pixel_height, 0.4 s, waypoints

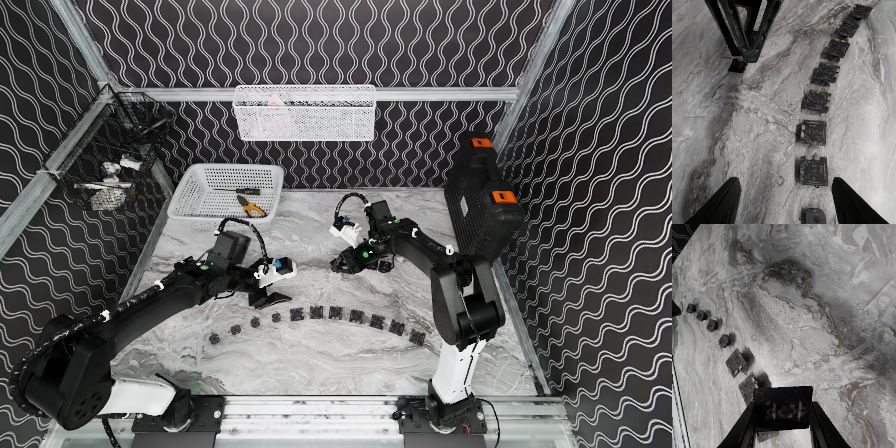R 8 763 470, -71 70 4, 50 47 72, 37. L -131 740 392, 71 67 20, 17 11 -98, 65. Camera 879, 0 78 63, 100 0 0

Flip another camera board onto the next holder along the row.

R334257184495516545494 L287270193525518459501
